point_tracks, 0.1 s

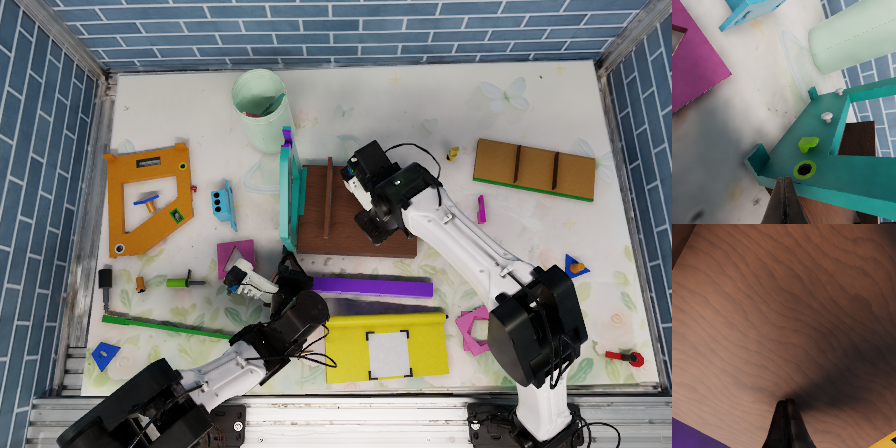R 86 -2 846, -6 19 98, 78 -61 16, 0. L -92 66 838, -5 -72 69, 40 -64 -65, 0. Camera 868, -2 -26 -97
0: (390.3, 209.7, 0.728)
1: (375.5, 226.1, 0.844)
2: (383.2, 219.9, 0.848)
10: (287.3, 310.2, 0.756)
11: (290.9, 254.6, 0.832)
12: (287.6, 260.6, 0.845)

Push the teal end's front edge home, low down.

0: (390.9, 215.9, 0.752)
1: (379.2, 234.8, 0.866)
2: (386.6, 228.8, 0.870)
10: (290.5, 303.7, 0.751)
11: (295.1, 246.9, 0.823)
12: (292.0, 252.8, 0.837)
